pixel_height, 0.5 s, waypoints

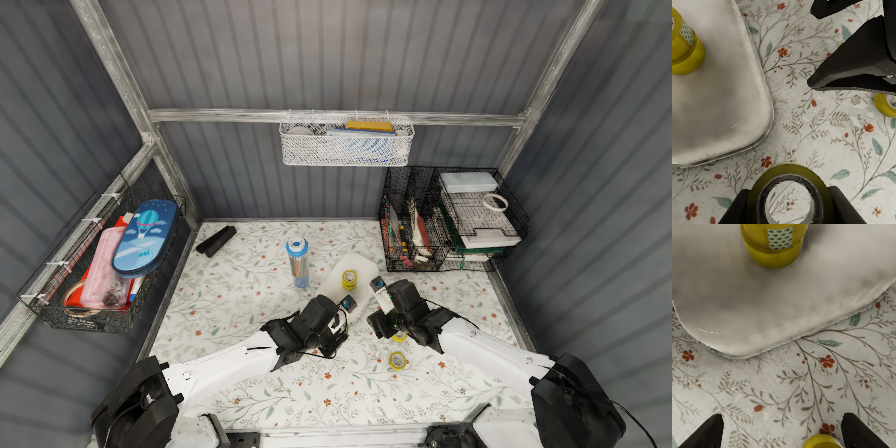R 142 779 354, -33 81 49, 83 0 56, 72. L 22 757 298, 49 76 42, 63 2 -78, 45. Camera 871, 1 74 67, 100 -2 0

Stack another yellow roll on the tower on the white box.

R404335064506513503500 L341289138498478499455
